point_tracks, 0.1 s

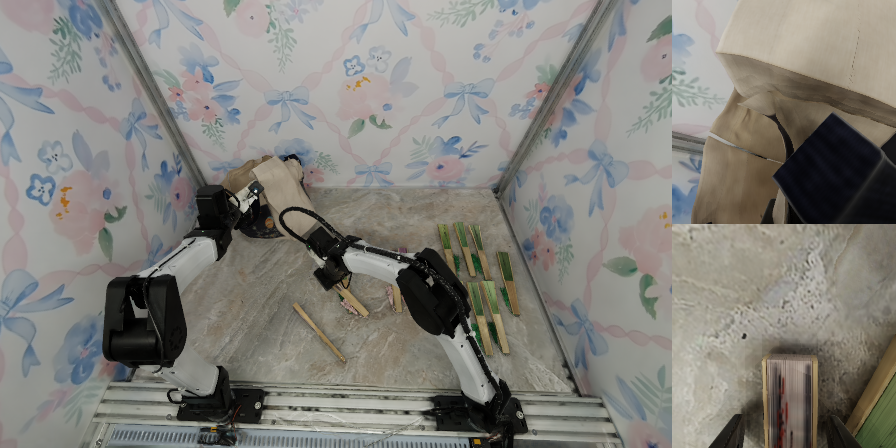R -20 168 930, -17 40 90, 76 -53 38, 47. L -288 -75 880, -2 -48 88, 63 67 39, 6. Camera 850, -3 -62 -78
0: (335.9, 267.4, 0.822)
1: (321.1, 284.4, 0.917)
2: (337.7, 271.5, 0.942)
10: (226.2, 217.3, 0.775)
11: (241.8, 201.7, 0.885)
12: (235.0, 195.4, 0.875)

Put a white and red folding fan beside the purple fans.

0: (336.2, 268.0, 0.822)
1: (321.5, 285.4, 0.917)
2: (338.0, 272.5, 0.943)
10: (226.2, 217.3, 0.775)
11: (241.1, 200.9, 0.884)
12: (235.9, 196.2, 0.876)
